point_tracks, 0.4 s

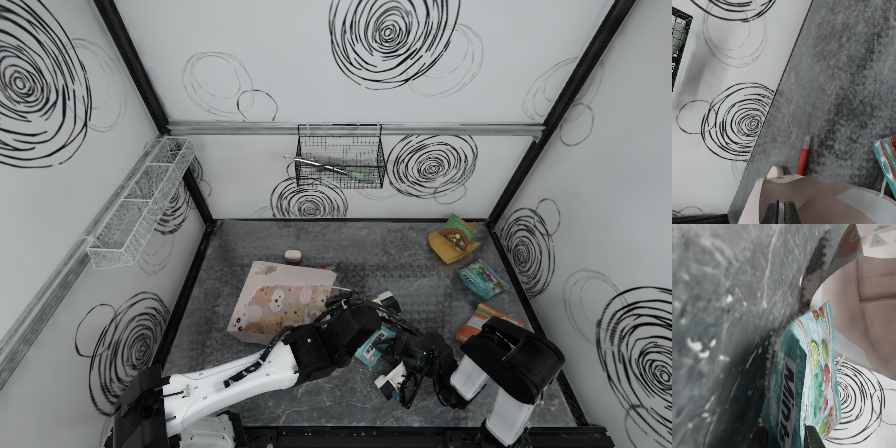R 120 351 839, -80 -7 60, -34 -77 -54, 18. L 41 171 708, 21 -36 91, 38 89 27, 4. Camera 892, 1 -67 -74
0: (418.9, 361.5, 0.767)
1: (379.9, 350.5, 0.849)
2: (376.4, 343.2, 0.829)
10: (343.6, 329.5, 0.599)
11: (354.7, 299.2, 0.711)
12: (351.1, 291.1, 0.705)

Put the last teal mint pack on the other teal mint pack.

0: (419.3, 360.4, 0.764)
1: (379.6, 348.2, 0.843)
2: (377.1, 342.7, 0.827)
10: (343.4, 330.1, 0.598)
11: (355.2, 299.3, 0.709)
12: (352.1, 292.5, 0.704)
